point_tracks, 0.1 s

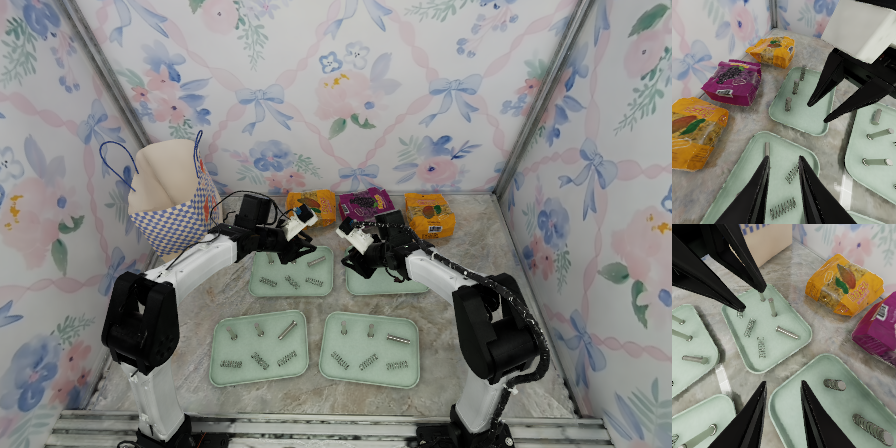R 35 90 908, -63 13 76, 55 -61 56, 35. L -69 54 901, 76 13 64, 40 68 -61, 30. Camera 878, -3 -64 -76
0: (382.3, 255.0, 0.816)
1: (343.5, 264.7, 0.892)
2: (354.6, 250.8, 0.923)
10: (269.8, 240.0, 0.824)
11: (313.2, 251.3, 0.885)
12: (306.6, 237.8, 0.916)

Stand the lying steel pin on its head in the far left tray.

0: (376.6, 264.5, 0.802)
1: (332.7, 268.6, 0.865)
2: (343.7, 253.3, 0.897)
10: (276.2, 239.0, 0.835)
11: (313.6, 256.4, 0.906)
12: (306.4, 243.1, 0.938)
